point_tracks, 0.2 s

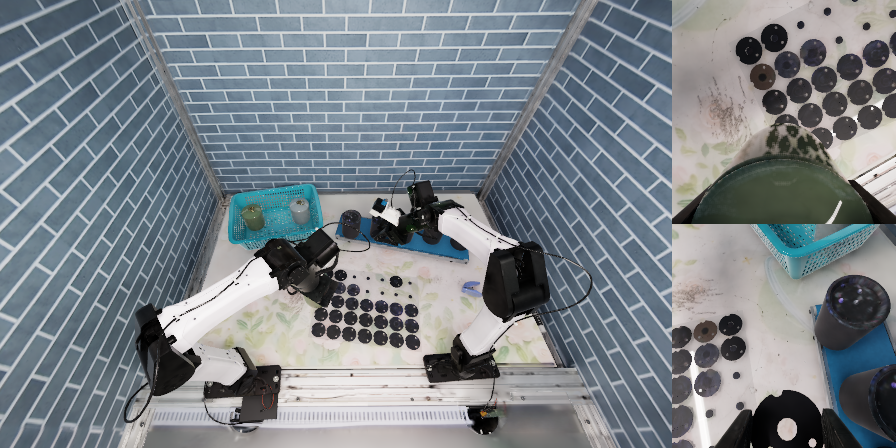R 143 29 888, -67 27 70, 34 -72 61, 44. L -55 170 740, 16 39 91, 85 41 -33, 78. Camera 883, -1 -63 -78
0: (411.8, 222.9, 0.804)
1: (377.6, 240.4, 0.868)
2: (382.4, 225.9, 0.907)
10: (303.8, 277.4, 0.631)
11: (331.0, 296.0, 0.724)
12: (301.2, 278.3, 0.756)

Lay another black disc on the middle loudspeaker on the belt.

0: (421.4, 215.3, 0.812)
1: (386.9, 233.4, 0.875)
2: (390.0, 220.3, 0.910)
10: (303.9, 277.3, 0.631)
11: (329.2, 294.9, 0.726)
12: (302.9, 279.2, 0.754)
